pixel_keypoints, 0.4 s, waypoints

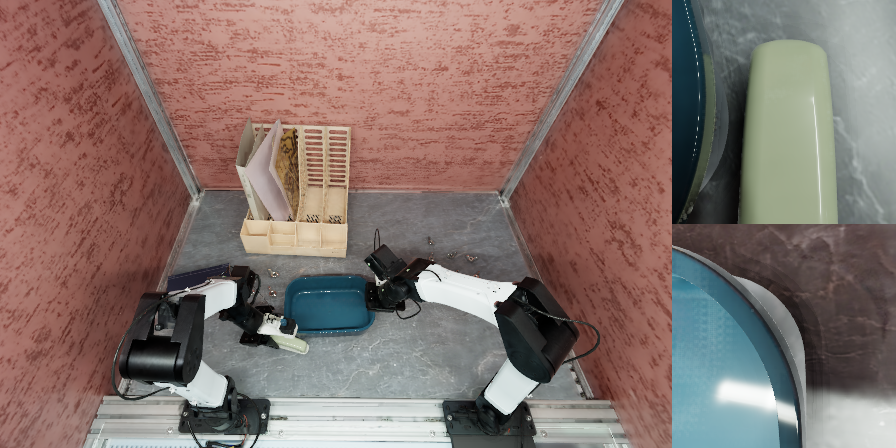R 100 220 899, -29 46 84, 96 14 25, 7. L -157 308 881, 50 65 57, -25 74 -62, 28. Camera 896, 0 -63 -78

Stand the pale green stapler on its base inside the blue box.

R555602500533620501540621499 L408641469435688469442665466
